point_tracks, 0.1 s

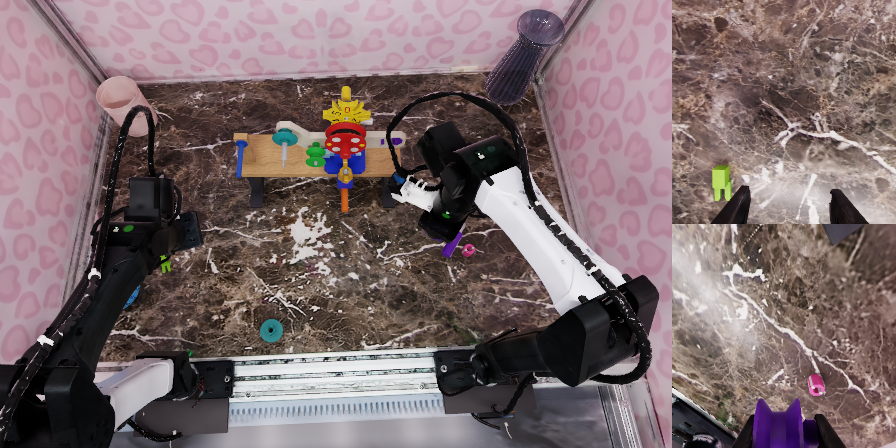R 195 4 771, 0 35 94, 55 -78 29, 35. L -318 15 832, -11 -5 99, 97 -22 9, 49. Camera 879, 0 -34 -94
0: (454.5, 201.2, 0.659)
1: (430.5, 237.6, 0.763)
2: (444.1, 215.1, 0.779)
10: (164.3, 236.1, 0.713)
11: (199.3, 227.6, 0.835)
12: (165.9, 235.1, 0.829)

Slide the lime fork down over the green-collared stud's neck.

0: (454.5, 201.3, 0.659)
1: (432.3, 234.8, 0.766)
2: (442.5, 218.1, 0.777)
10: (154.3, 240.4, 0.724)
11: (193.1, 243.0, 0.846)
12: (160.6, 249.0, 0.840)
